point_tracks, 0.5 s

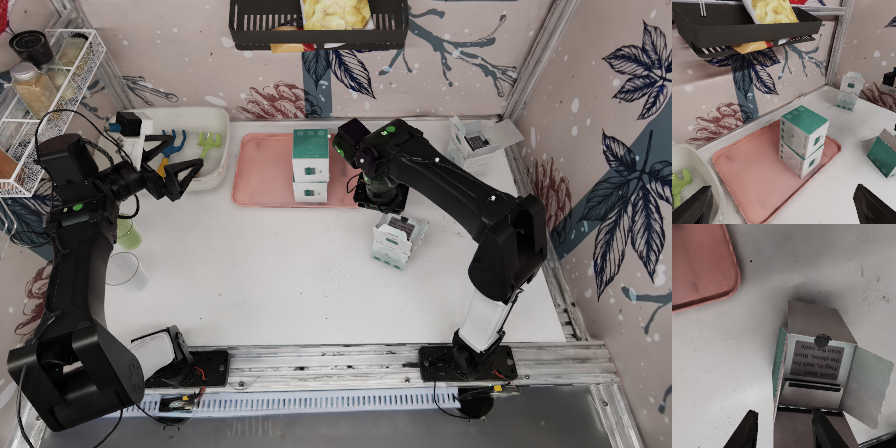R 103 -38 831, 16 32 94, 95 20 -23, 33. L -292 -135 725, 66 -52 54, 74 56 -37, 88. Camera 867, 1 -53 -85
0: (380.9, 183.2, 0.719)
1: (371.6, 204.0, 0.837)
2: (395.6, 208.5, 0.825)
10: (120.2, 182.0, 0.660)
11: (199.0, 167.1, 0.705)
12: (164.8, 139.0, 0.745)

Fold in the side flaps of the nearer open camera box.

0: (400.0, 178.8, 0.690)
1: (379.5, 205.7, 0.802)
2: (404.8, 201.1, 0.805)
10: (120.1, 181.9, 0.660)
11: (199.1, 167.2, 0.705)
12: (164.7, 138.9, 0.745)
